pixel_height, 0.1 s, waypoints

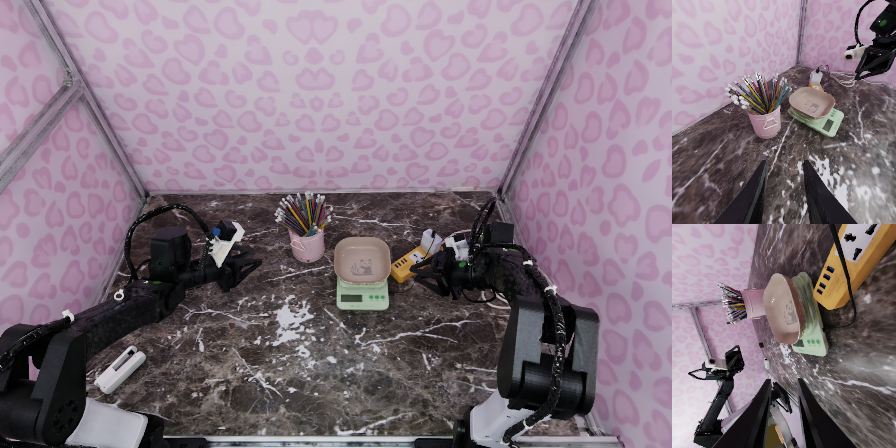R 173 738 475, -77 53 37, 44 85 -29, 28. L -200 708 500, 76 36 54, 59 -3 -81, 38. Camera 886, -1 76 64, 100 2 0

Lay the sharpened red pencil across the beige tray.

R419270157505499501499 L252253193506501497501
